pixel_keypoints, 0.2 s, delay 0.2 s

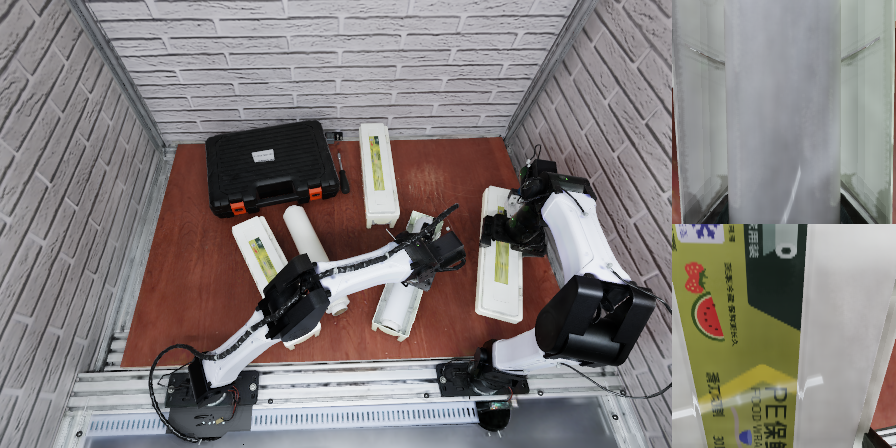R 391 55 827, 0 47 88, 97 22 -12, 88. L 187 120 893, 12 18 98, 92 36 -18, 55. Camera 878, 1 -51 -86

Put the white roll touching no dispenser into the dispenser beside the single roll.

R689500500650530497679540503 L576571508579576512566569504
